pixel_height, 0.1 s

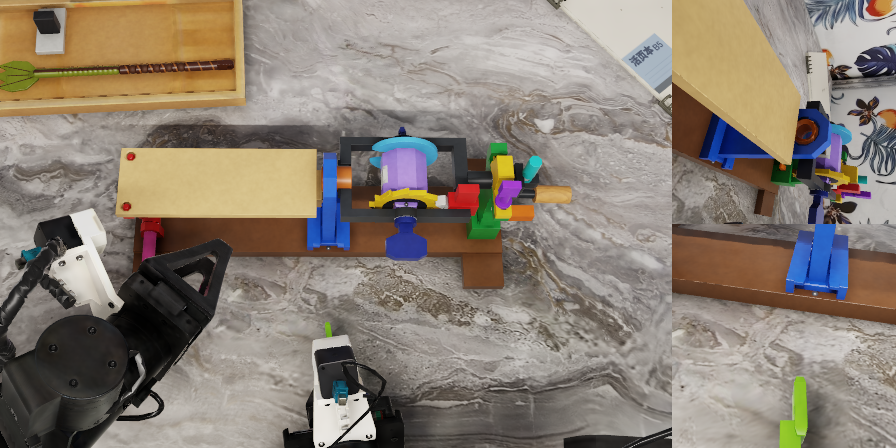R 15 801 167, -14 43 89, 99 -2 17, 7. L -88 689 233, 51 34 79, 38 -91 15, 30. Camera 834, 2 93 36, 100 -3 0

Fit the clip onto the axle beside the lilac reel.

R343368064496501503493 L210263144500500500501
